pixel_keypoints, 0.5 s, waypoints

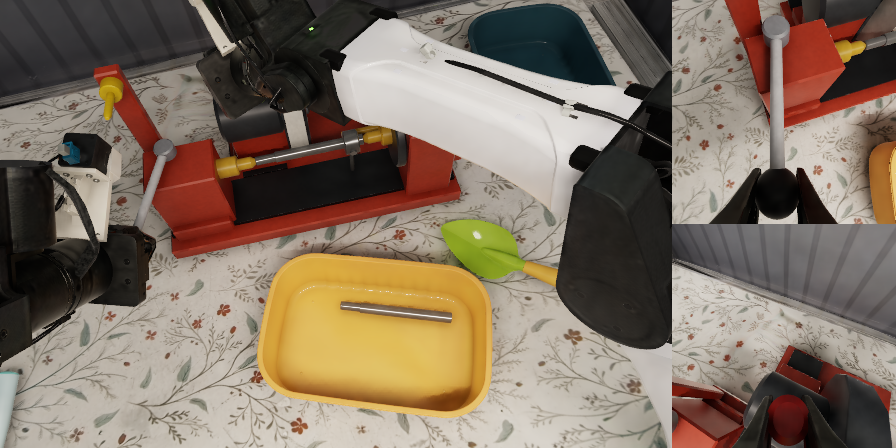R -117 -180 608, -44 -25 86, 79 -57 23, 24. L -211 23 554, 13 -19 97, 99 5 -13, 28. Camera 625, -8 -47 -88

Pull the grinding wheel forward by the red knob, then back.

R430241542381250530407225528 L226582500318534501281530499
